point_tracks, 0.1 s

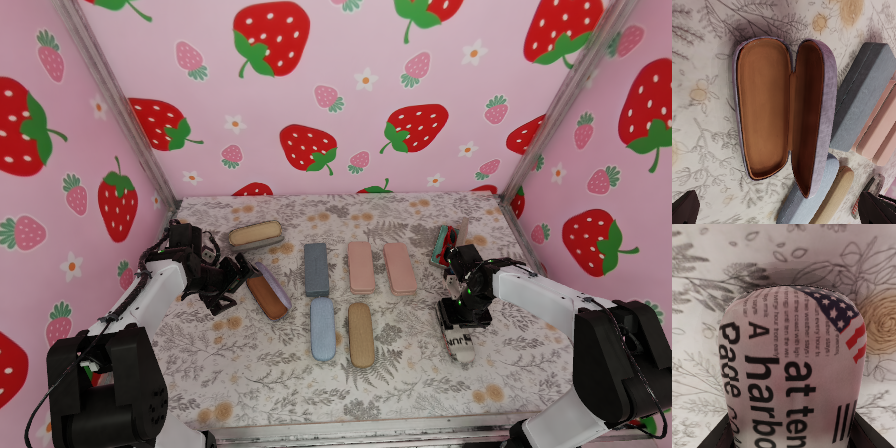R 299 253 810, -2 63 77, 100 -5 7, 61. L -222 153 780, 44 30 85, 67 -74 -9, 95. Camera 805, 2 -65 -76
0: (471.3, 303.1, 0.718)
1: (439.2, 325.5, 0.808)
2: (470.4, 323.2, 0.813)
10: (205.6, 279.8, 0.678)
11: (259.9, 270.0, 0.775)
12: (229.3, 304.3, 0.785)

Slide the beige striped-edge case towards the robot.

0: (469.8, 308.6, 0.726)
1: (434.4, 331.7, 0.813)
2: (473.6, 329.8, 0.818)
10: (205.6, 279.9, 0.678)
11: (260.0, 270.0, 0.775)
12: (229.3, 304.4, 0.785)
